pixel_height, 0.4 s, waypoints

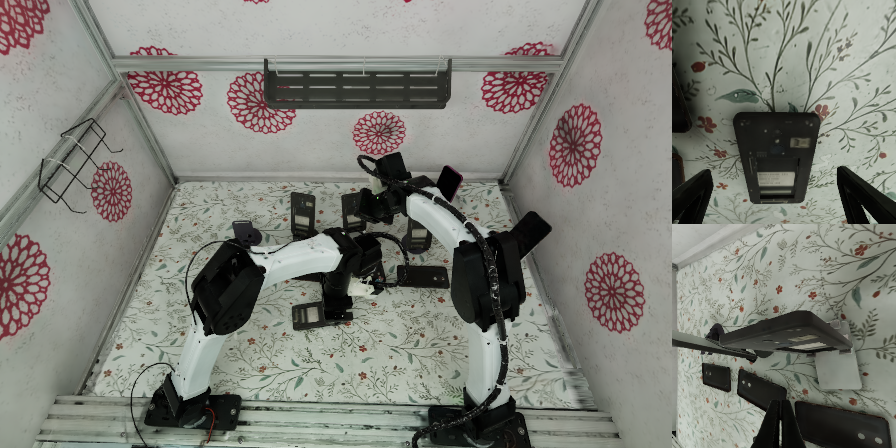R 45 709 609, -50 77 40, 84 54 1, 1. L -26 821 403, -12 99 -1, 15 0 -99, 93. Camera 867, -2 78 63, 100 2 0

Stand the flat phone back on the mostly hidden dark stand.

R359214158500500500501 L334307027501500500501
